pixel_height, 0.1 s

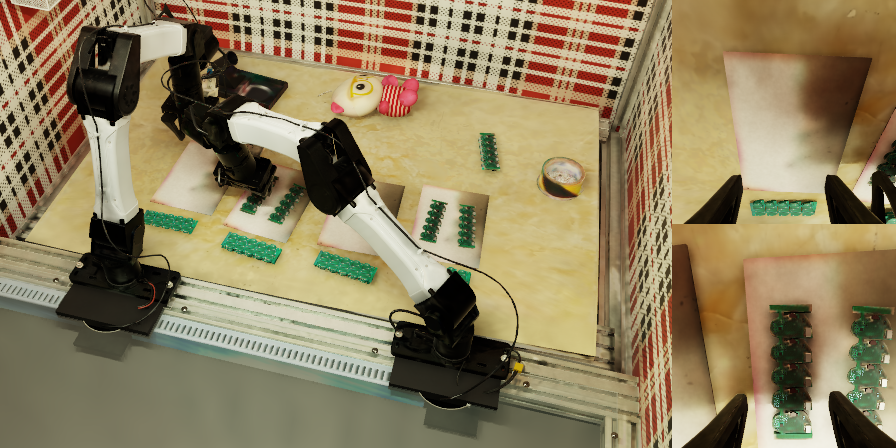R -172 1030 1056, 15 93 33, 92 -1 -39, 58. L -294 978 1153, -1 100 -1, 97 1 -26, 58. Camera 1068, 0 73 68, 100 0 0

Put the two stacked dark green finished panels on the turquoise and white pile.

R257193017499501499501 L196137090500500500499
